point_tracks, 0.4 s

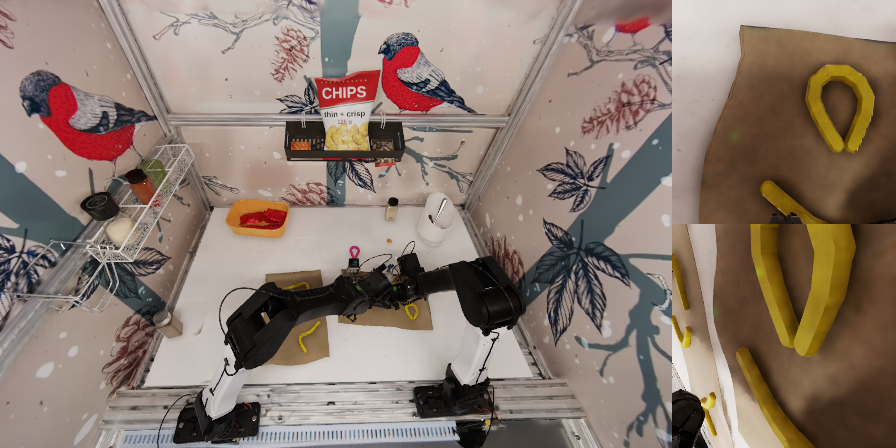R 104 257 901, -82 38 43, 57 56 60, 0. L 53 229 885, -2 14 99, 100 0 2, 0. Camera 858, 2 -67 -74
0: (400.9, 291.8, 0.849)
1: (365.9, 300.4, 0.895)
2: (368.9, 302.7, 0.907)
10: (355.9, 299.4, 0.766)
11: (355.4, 294.4, 0.885)
12: (349.2, 294.5, 0.885)

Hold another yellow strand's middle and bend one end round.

0: (400.8, 292.1, 0.853)
1: (366.0, 300.5, 0.899)
2: (369.0, 302.8, 0.911)
10: (356.7, 292.1, 0.788)
11: (356.9, 288.4, 0.907)
12: (350.9, 288.4, 0.907)
